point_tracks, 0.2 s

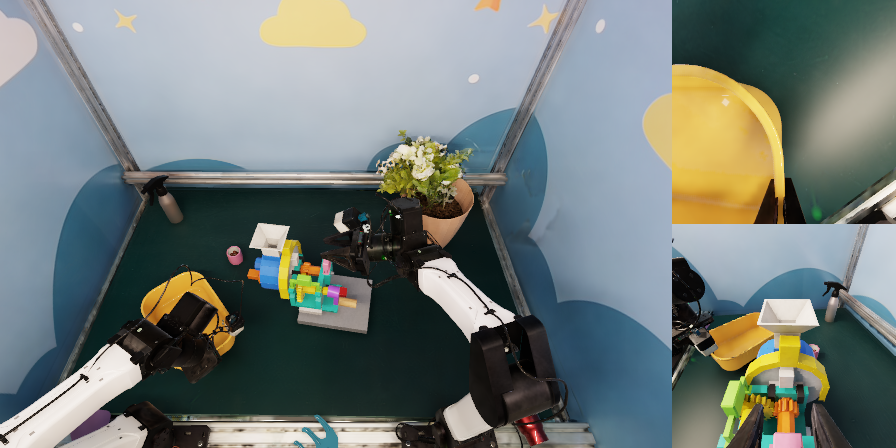R -16 53 785, -96 3 29, 16 -78 61, 37. L -284 295 807, 10 40 91, 63 69 -37, 5. Camera 898, 0 -63 -77
0: (383.2, 247.5, 0.751)
1: (326.6, 259.2, 0.768)
2: (330.9, 237.8, 0.803)
10: (184.6, 350.6, 0.698)
11: (213.0, 359.3, 0.803)
12: (207.5, 350.1, 0.812)

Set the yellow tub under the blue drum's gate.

0: (383.1, 247.6, 0.751)
1: (326.5, 259.2, 0.768)
2: (330.8, 238.0, 0.802)
10: (188.7, 353.1, 0.703)
11: (218.2, 362.8, 0.805)
12: (215.1, 354.7, 0.814)
